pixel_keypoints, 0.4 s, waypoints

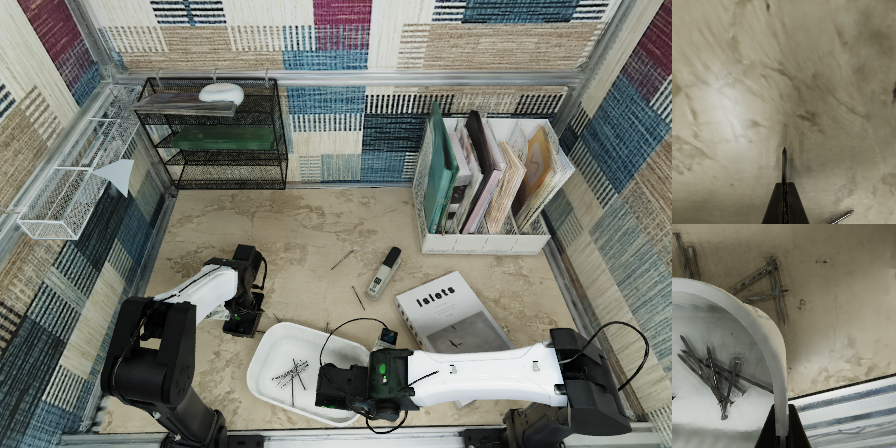R 60 331 742, -5 38 92, 94 33 -9, 5. L -204 251 901, 0 64 77, 18 -76 63, 2. Camera 886, 0 -62 -78

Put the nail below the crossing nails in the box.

R539753500525747500535752500 L402606457414639460411648465
